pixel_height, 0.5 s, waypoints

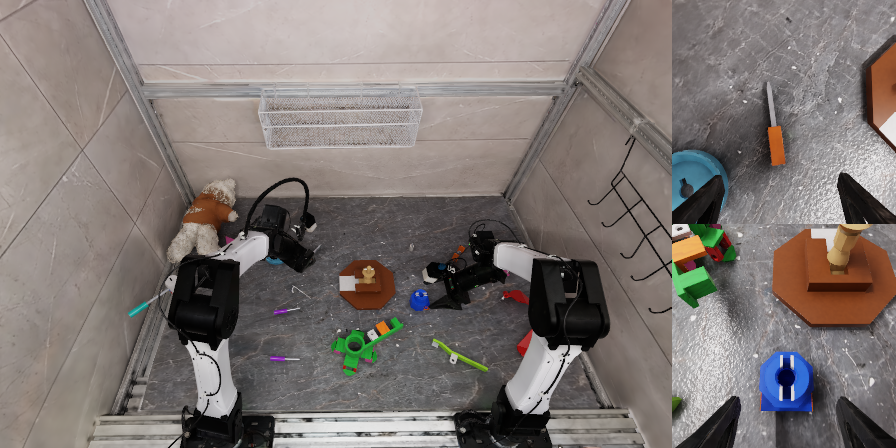R 264 839 449, -71 71 -1, -2 0 100, 71. L -103 828 573, 40 83 38, 74 -5 -67, 82. Camera 897, 0 77 64, 100 0 0

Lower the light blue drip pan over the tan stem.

R431294058500500500501 L278249072497458507511
